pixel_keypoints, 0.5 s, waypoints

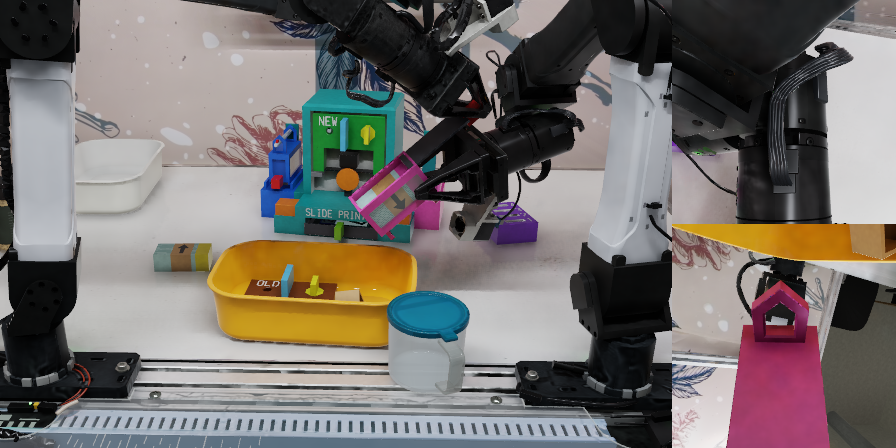R 97 -48 906, -92 34 -20, 37 53 -77, 34. L 158 -134 875, 73 36 59, 36 53 -77, 14. Camera 467, 0 -93 -37

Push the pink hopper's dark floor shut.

R673389499575423494590450504 L546266503623347509615335497
